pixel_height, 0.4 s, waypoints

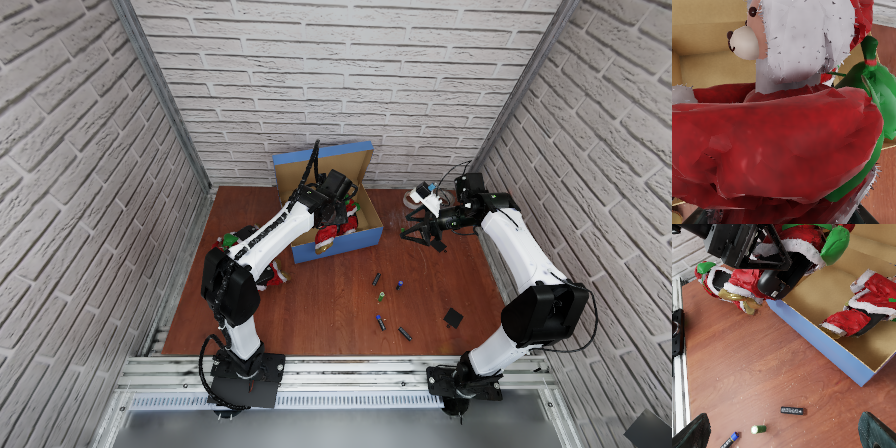R 232 611 468, -81 56 18, 38 26 89, 92. L 4 655 533, 8 81 57, 98 -16 9, 69. Camera 886, 3 79 61, 100 -4 0

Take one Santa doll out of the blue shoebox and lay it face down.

R408226274500500500501 L343213257527492456489
